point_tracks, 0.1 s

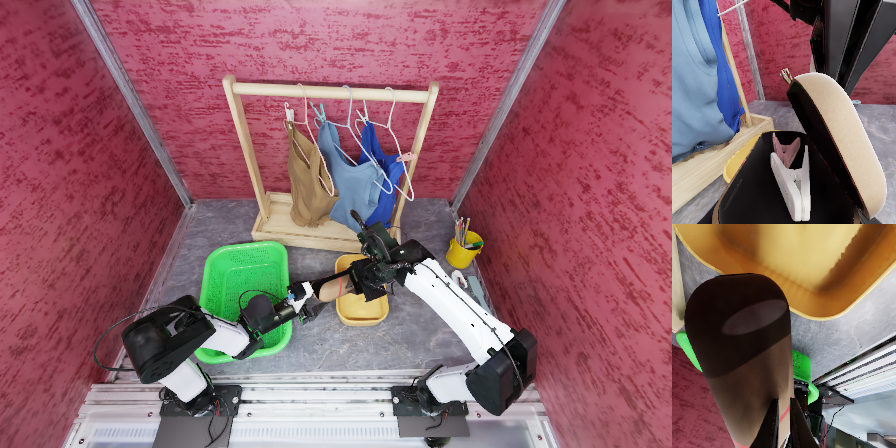R 41 175 756, -48 47 74, 36 88 -32, 10. L -37 191 794, 87 -38 32, 49 76 -42, 61. Camera 899, 3 -64 -77
0: (377.5, 273.6, 0.667)
1: (349.0, 283.4, 0.761)
2: (353.2, 294.1, 0.751)
10: (283.7, 311.8, 0.756)
11: (329.8, 304.1, 0.777)
12: (316.3, 279.3, 0.812)

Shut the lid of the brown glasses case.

0: (368.3, 260.6, 0.690)
1: (342.8, 276.0, 0.779)
2: (347.6, 285.8, 0.768)
10: (284.0, 312.2, 0.756)
11: (329.3, 303.4, 0.778)
12: (318.1, 281.9, 0.807)
